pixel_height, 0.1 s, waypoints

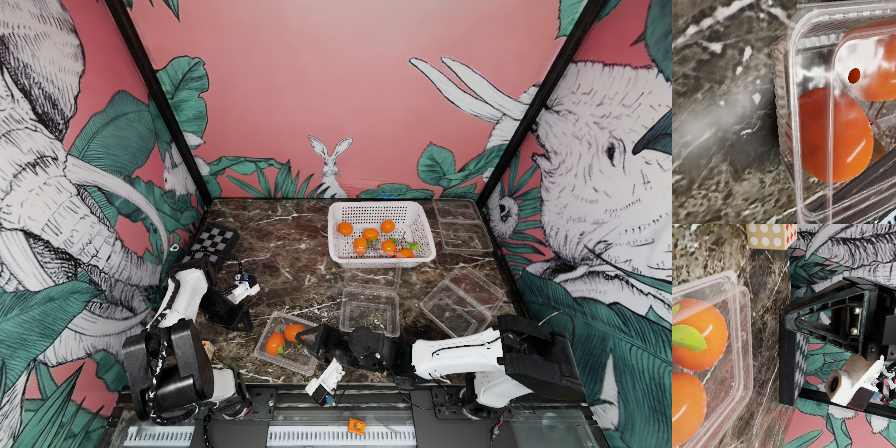R -59 732 228, -90 34 28, -32 -94 10, 80. L -230 779 285, 44 89 -12, 83 -45 -32, 16. Camera 882, 1 77 64, 100 -1 0

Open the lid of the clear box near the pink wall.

R305344141499499501501 L245331100495499495501
